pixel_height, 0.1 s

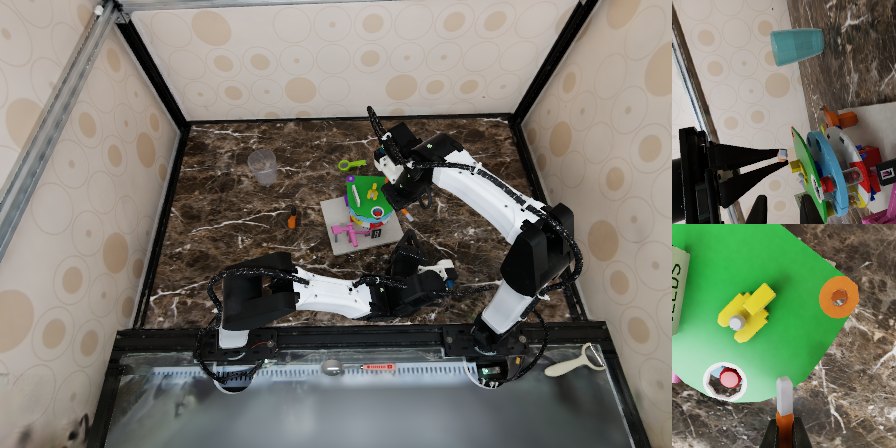R 137 750 465, -10 97 22, 85 -3 52, 9. L 155 748 362, 22 21 95, -22 96 -16, 20. Camera 923, -2 88 47, 100 2 0

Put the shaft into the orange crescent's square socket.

R397200172500500500491 L409234174500500500501
